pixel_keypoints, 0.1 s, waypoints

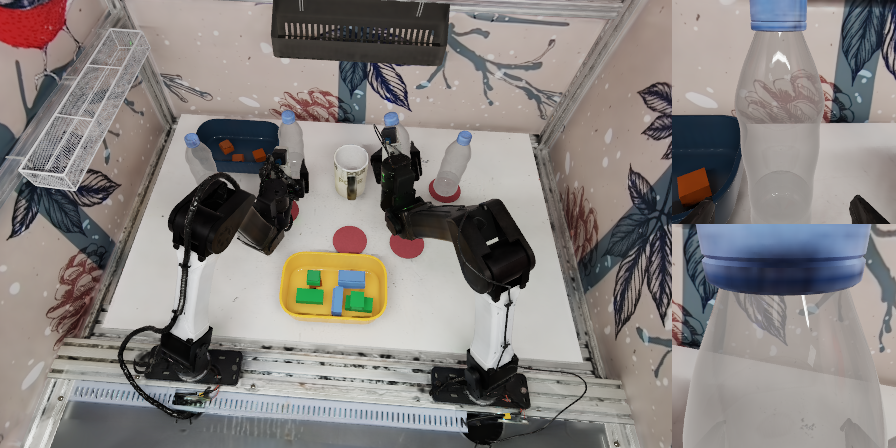R 153 -186 1019, 15 -76 63, 95 -6 -30, 63. L -124 -159 1080, 8 -82 57, 100 7 -3, 72. Camera 946, 1 -53 -85

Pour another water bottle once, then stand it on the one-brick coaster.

R555429489550375477568374489 L446462499472411499435407499
